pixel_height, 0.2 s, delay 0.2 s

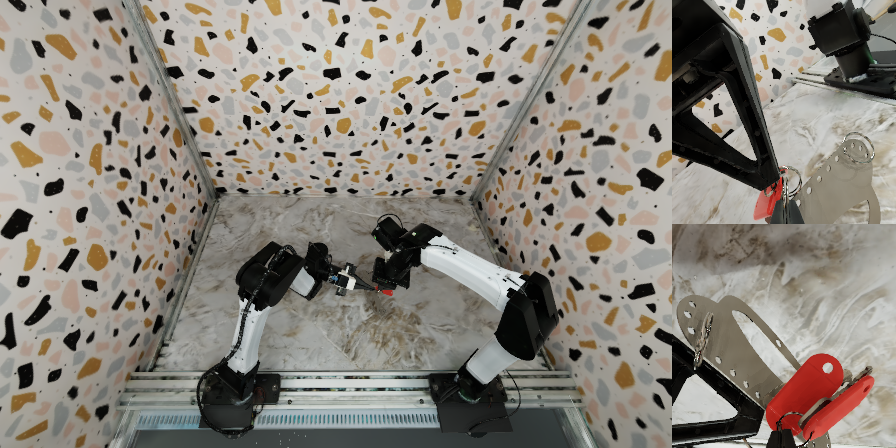R 149 735 385, -23 97 1, 95 22 -23, 2. L 121 755 389, 93 0 -38, -32 53 -79, 2. Camera 874, 2 76 64, 100 -3 0

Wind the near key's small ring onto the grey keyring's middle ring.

R381290128511504492498 L371282128503494498498
